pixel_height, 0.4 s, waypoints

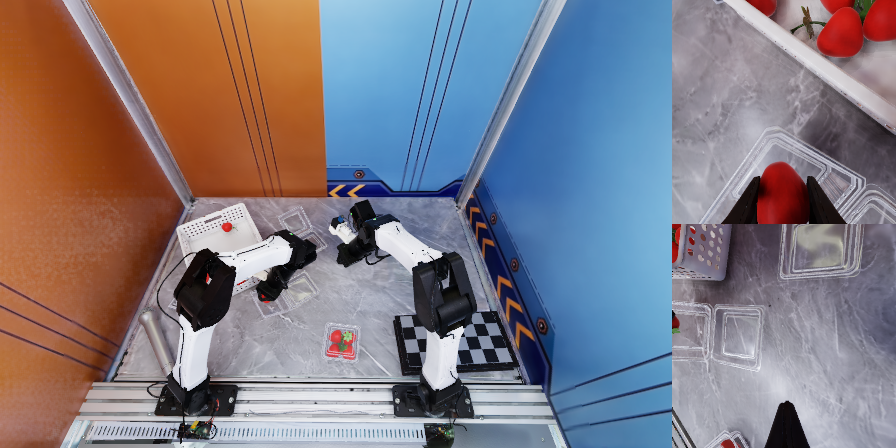R 6 771 500, -52 85 11, 71 36 60, 0. L -228 820 411, -51 86 -7, 30 25 92, 33. Camera 892, -1 76 65, 100 1 0

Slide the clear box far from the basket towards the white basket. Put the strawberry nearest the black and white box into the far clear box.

R340260129503499502501 L263301044497500501496
